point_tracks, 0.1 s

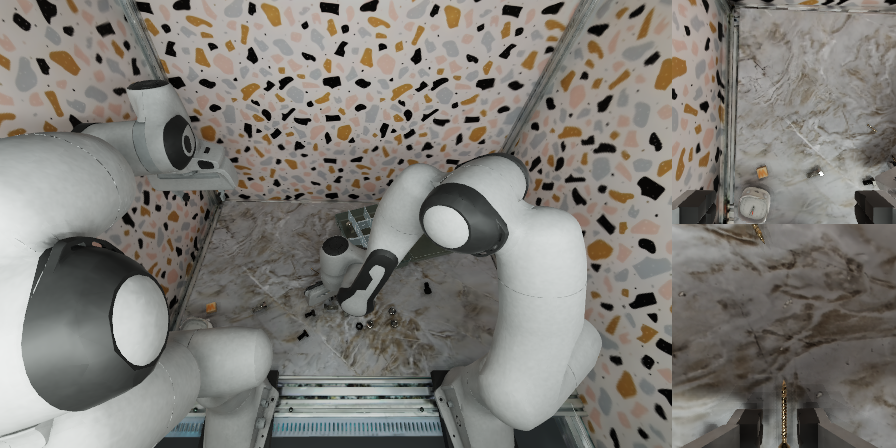R -3 242 945, -1 66 75, 89 -34 31, 20. L -345 -71 723, -1 65 76, 100 -2 3, 78. Camera 894, 1 -65 -76
0: (335.2, 277.0, 0.855)
1: (329.8, 297.6, 0.939)
2: (340.1, 292.7, 0.951)
10: (184.3, 158.4, 0.631)
11: (222.1, 196.4, 0.724)
12: (183.9, 197.0, 0.721)

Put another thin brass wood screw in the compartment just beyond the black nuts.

0: (335.7, 277.7, 0.856)
1: (330.1, 297.7, 0.942)
2: (340.5, 292.9, 0.954)
10: (184.4, 158.4, 0.632)
11: (222.1, 196.4, 0.724)
12: (183.9, 197.0, 0.721)
